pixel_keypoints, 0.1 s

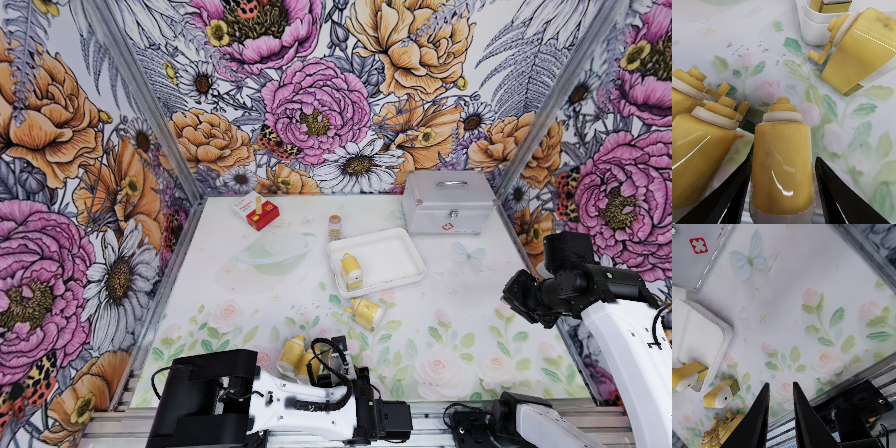R 389 174 648, -1 34 94, 71 66 -23, 25. L 12 349 682, -9 1 100, 99 -13 9, 65. Camera 798, 0 -65 -76

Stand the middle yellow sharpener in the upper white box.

R710607500664603501683629499 L512765506524714506485724504
